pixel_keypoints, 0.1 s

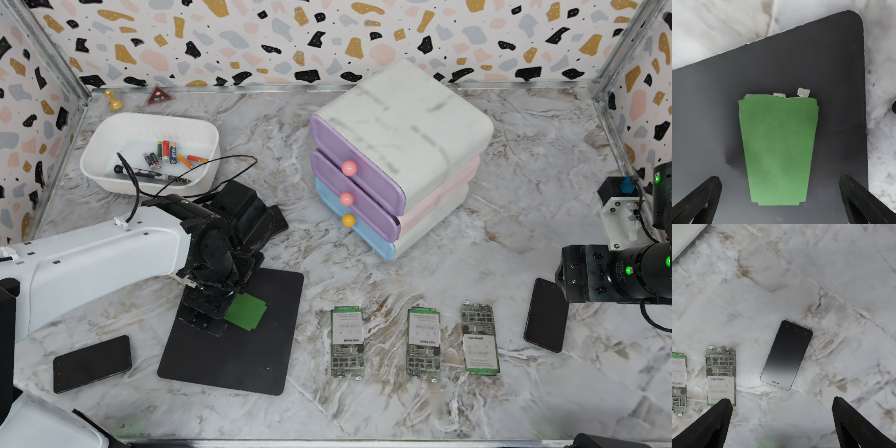R 338 71 574, 3 18 98, 100 1 -3, 72. L -170 121 702, -3 47 88, 41 -80 44, 89. Camera 697, -2 -50 -87

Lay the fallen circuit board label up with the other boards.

R815571500720579500786581500 L384579518419577514384667513
